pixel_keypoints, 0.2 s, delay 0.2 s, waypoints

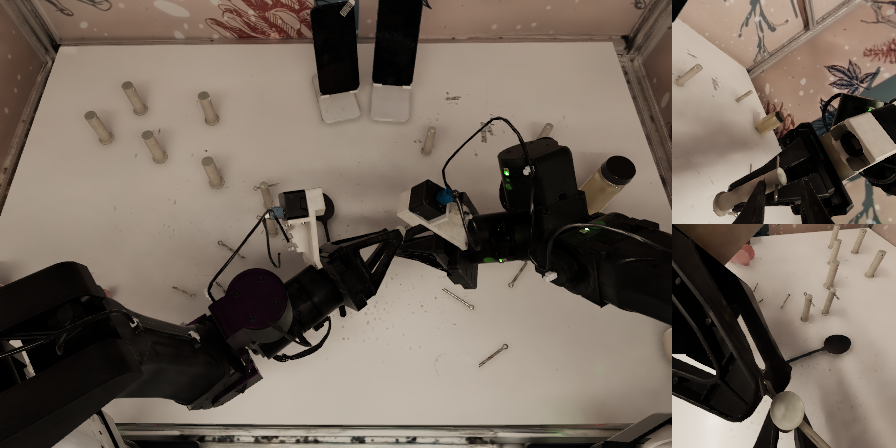R 86 28 622, -83 10 54, 18 -88 44, 13. L 61 18 580, 79 -56 26, 32 0 -95, 24. Camera 700, -1 -44 -90

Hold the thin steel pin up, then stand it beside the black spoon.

R658521500563542502565522493 L426623491517536489502533497
